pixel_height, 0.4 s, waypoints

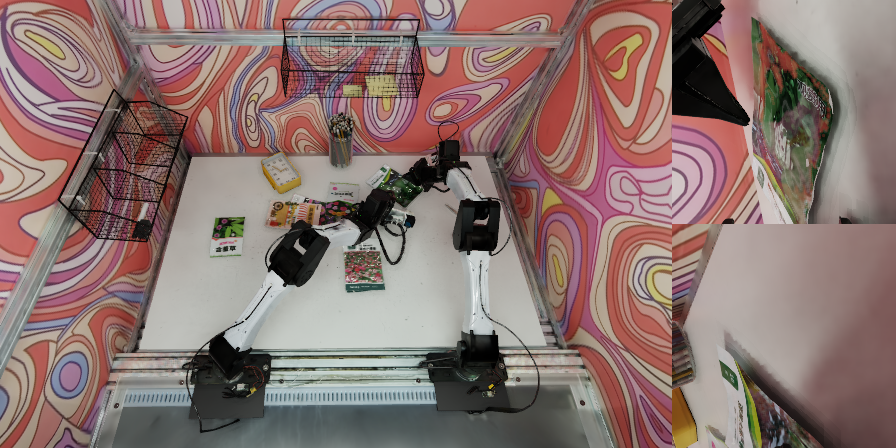R 245 962 823, -63 62 46, 51 78 -37, 0. L 179 952 717, 46 41 79, -21 91 -35, 44. Camera 985, 0 84 54, 100 0 0

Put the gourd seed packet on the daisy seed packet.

R403180007498498501500 L388199024500500500501
